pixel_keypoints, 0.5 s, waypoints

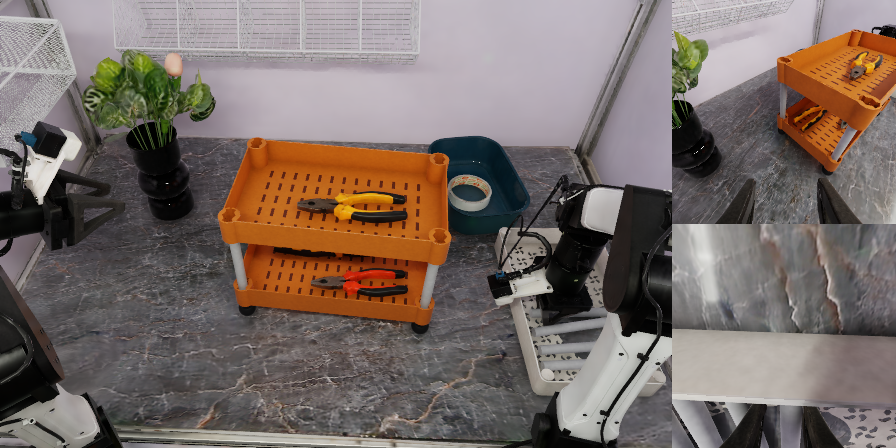R 358 151 899, -2 71 70, 0 -70 71, 26. L -317 -35 729, 72 -19 66, 64 55 -54, 39. Camera 768, 1 -69 -72

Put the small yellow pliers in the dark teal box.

R749487362710598365700530400 L175486500283481498263445502
